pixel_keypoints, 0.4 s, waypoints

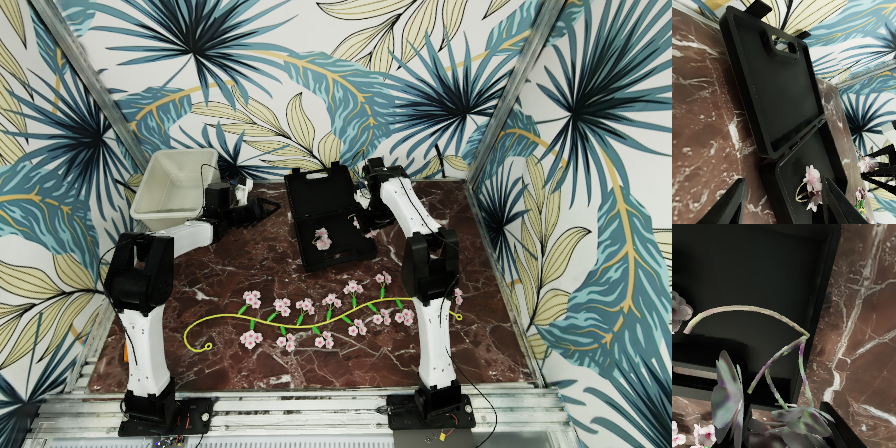R 103 17 966, -9 51 86, 91 -31 28, 48. L -197 -45 1005, 72 -19 67, 60 -31 -74, 54. Camera 880, 1 -60 -80

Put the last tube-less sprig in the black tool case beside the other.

R524473521510506527529502515 L413465571448437570438459570
